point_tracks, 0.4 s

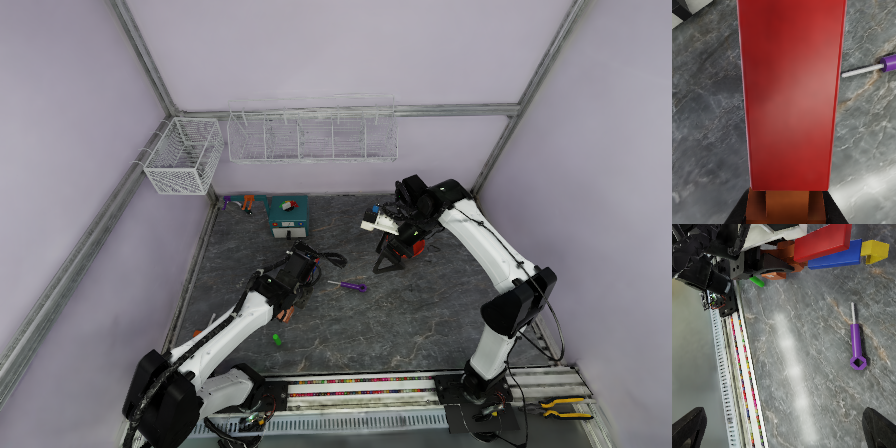R 113 90 712, -63 65 43, 22 -39 89, 95. L -115 191 815, 2 16 99, 90 44 -9, 36. Camera 873, 0 -63 -78
0: (413.7, 229.2, 0.659)
1: (377.4, 270.7, 0.660)
2: (380.7, 248.2, 0.763)
10: (289.9, 291.6, 0.696)
11: (305.9, 292.4, 0.812)
12: (289.3, 283.8, 0.817)

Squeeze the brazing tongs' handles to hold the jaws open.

0: (413.7, 229.3, 0.660)
1: (377.4, 270.8, 0.660)
2: (380.7, 248.2, 0.764)
10: (293.2, 297.4, 0.677)
11: (309.3, 285.1, 0.795)
12: (299.1, 276.0, 0.795)
